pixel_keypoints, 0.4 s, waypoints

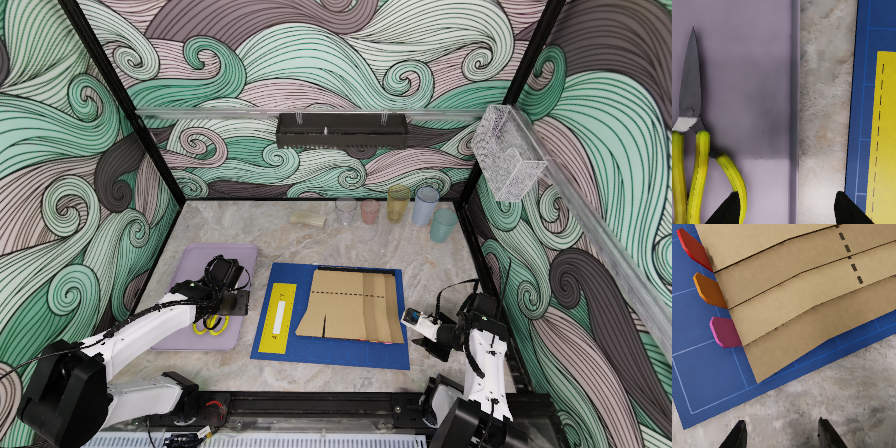R 222 295 806, -46 24 86, 43 -78 45, 41. L -287 229 868, -1 28 96, 100 1 1, 52. Camera 887, 0 -65 -76

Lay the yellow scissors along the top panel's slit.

R617668494576681488583645495 L368616514400619510373617514
